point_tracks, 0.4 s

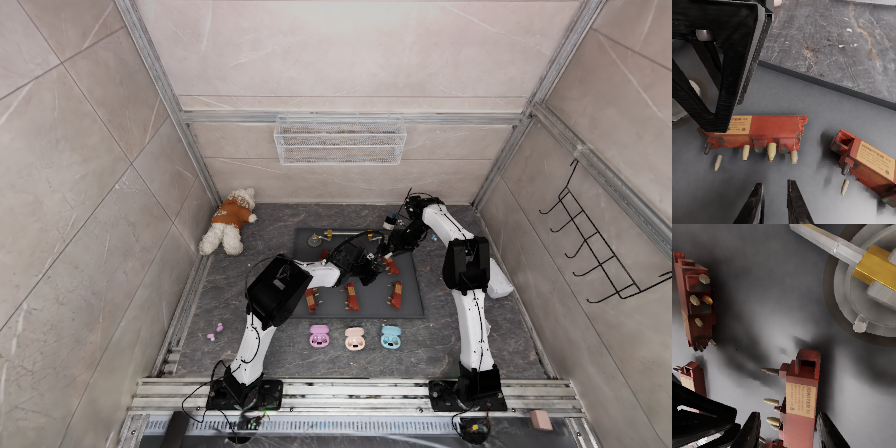R 206 108 1012, -49 66 57, 80 7 60, 38. L 155 161 970, 74 14 65, 39 70 -59, 15. Camera 902, 1 -64 -77
0: (412.4, 232.4, 0.943)
1: (386.1, 253.0, 0.994)
2: (396.5, 253.2, 1.029)
10: (356.0, 268.0, 0.892)
11: (381.8, 273.2, 0.960)
12: (377.0, 265.2, 0.981)

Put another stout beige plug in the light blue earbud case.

0: (412.6, 232.3, 0.941)
1: (386.2, 252.8, 0.993)
2: (396.7, 252.9, 1.028)
10: (355.7, 267.9, 0.893)
11: (381.9, 272.8, 0.960)
12: (376.9, 264.7, 0.982)
